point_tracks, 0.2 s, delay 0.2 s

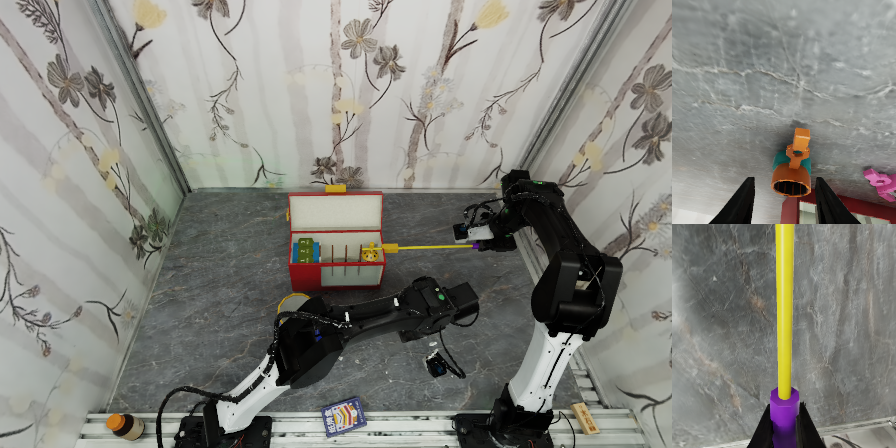R 398 58 937, -14 50 86, -5 -87 50, 15. L 187 251 850, 1 39 92, -95 29 -11, 45. Camera 891, 1 -63 -77
0: (506.7, 223.5, 0.834)
1: (483.7, 251.3, 0.928)
2: (480.3, 239.7, 0.945)
10: (422.5, 319.4, 0.739)
11: (399.3, 330.0, 0.846)
12: (423.8, 321.6, 0.853)

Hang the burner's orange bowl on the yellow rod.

0: (506.7, 223.5, 0.834)
1: (483.0, 248.9, 0.931)
2: (481.1, 242.1, 0.942)
10: (426.0, 327.8, 0.742)
11: (397.4, 331.3, 0.851)
12: (422.6, 325.9, 0.860)
